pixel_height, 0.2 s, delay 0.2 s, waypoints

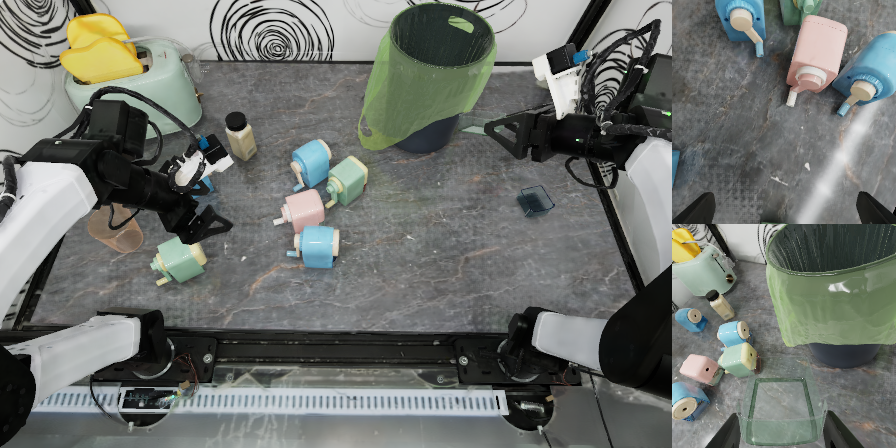R 262 468 443, -67 45 60, 74 34 58, 54. L -208 570 354, 51 82 26, 55 -8 -83, 92. Camera 703, 0 87 49, 100 0 0

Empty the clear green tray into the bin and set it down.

R489157170521491483496 L242164161509492501501
